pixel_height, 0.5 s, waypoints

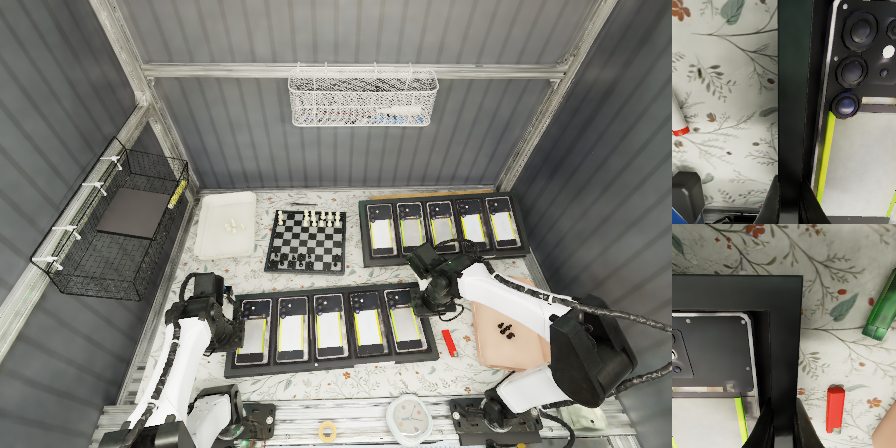R 235 811 362, -1 99 13, 100 0 8, 15. L -260 806 276, -1 99 14, 100 0 9, 15. Camera 883, 0 78 63, 100 0 0

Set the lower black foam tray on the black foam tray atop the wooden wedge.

R448287138501499500485 L250319136500499501485
